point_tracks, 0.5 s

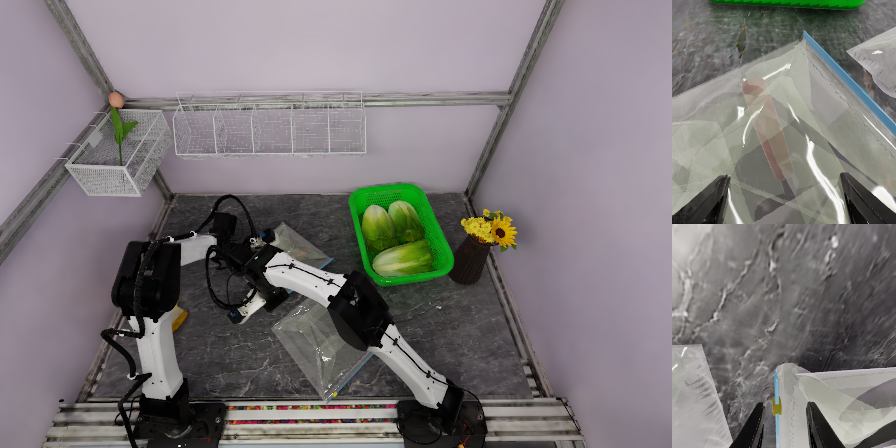R -184 218 914, -10 54 84, -67 -65 34, 31. L -192 112 1007, 77 24 59, 24 75 -62, 77. Camera 894, -1 -63 -77
0: (267.6, 284.9, 0.814)
1: (276.5, 307.8, 0.906)
2: (265.6, 294.4, 0.923)
10: (238.0, 252.7, 0.937)
11: (276.4, 273.1, 0.977)
12: (272.7, 247.6, 1.038)

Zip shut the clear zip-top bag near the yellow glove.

0: (267.0, 277.5, 0.790)
1: (276.4, 301.6, 0.882)
2: (265.0, 288.1, 0.899)
10: (238.3, 254.6, 0.940)
11: (276.1, 275.3, 0.983)
12: (271.9, 249.9, 1.044)
